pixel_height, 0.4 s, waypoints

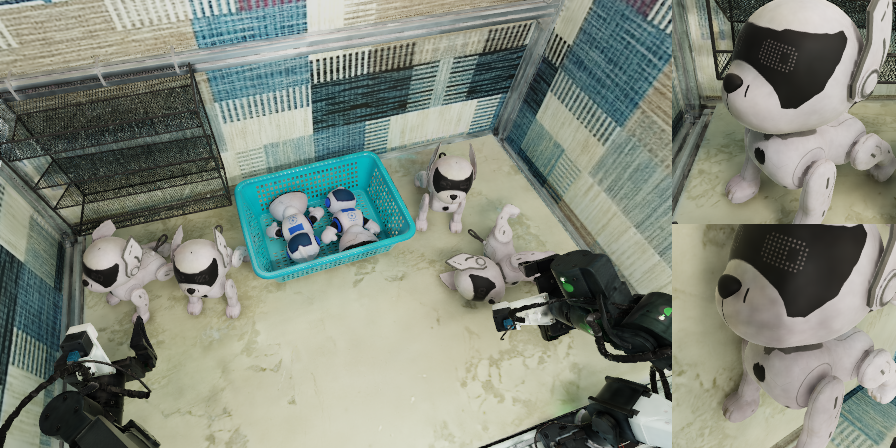R 366 695 337, -11 76 64, -31 -64 71, 91. L -390 705 260, -25 10 96, 97 -2 25, 91. Camera 823, 0 82 57, 100 -1 0

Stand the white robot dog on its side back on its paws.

R505273077505498503501 L112330118500500500501
